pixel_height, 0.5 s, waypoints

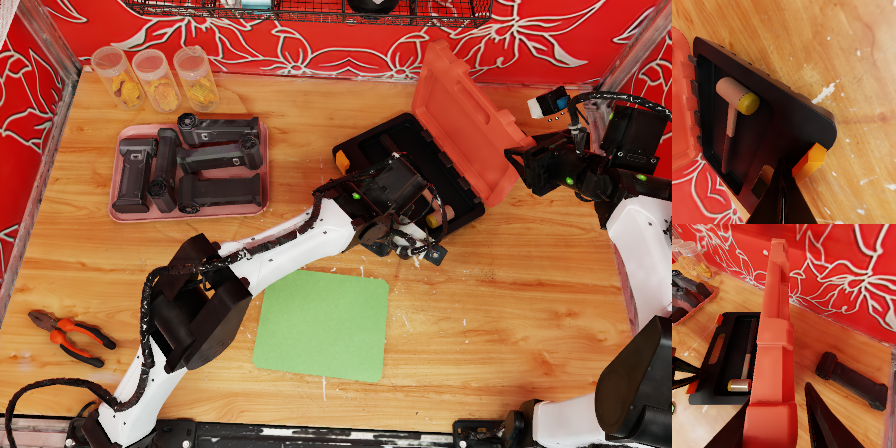R 311 665 437, -39 60 70, 87 -1 50, 42. L 117 810 365, 34 88 33, -49 47 -74, 2. Camera 852, 1 91 41, 100 -2 0

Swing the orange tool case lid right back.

R539142179481499535499 L391236034492502504501
